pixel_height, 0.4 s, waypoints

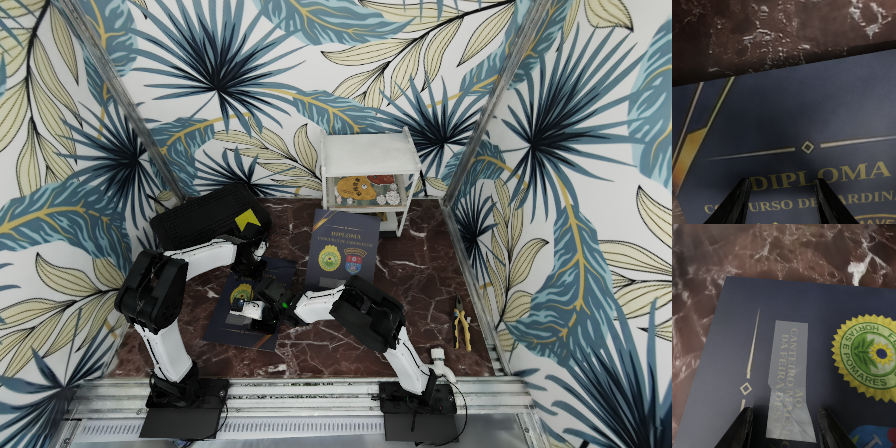R -240 872 317, -73 69 4, 3 -2 100, 48. L -259 869 478, -3 97 24, 95 10 -29, 45. Camera 895, 2 78 63, 100 -3 0

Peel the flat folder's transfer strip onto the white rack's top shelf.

R251320023500500501501 L255282004491503501499
